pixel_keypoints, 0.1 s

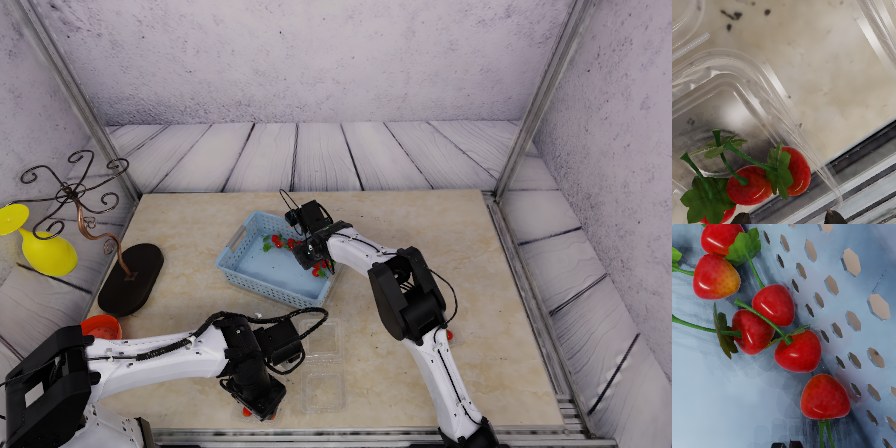R -77 78 1040, -29 19 94, 78 -53 35, 0. L -144 370 772, 8 77 64, 79 34 -51, 31. Camera 874, -1 -66 -75

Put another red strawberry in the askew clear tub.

R483532494 L409710457435771459415746465
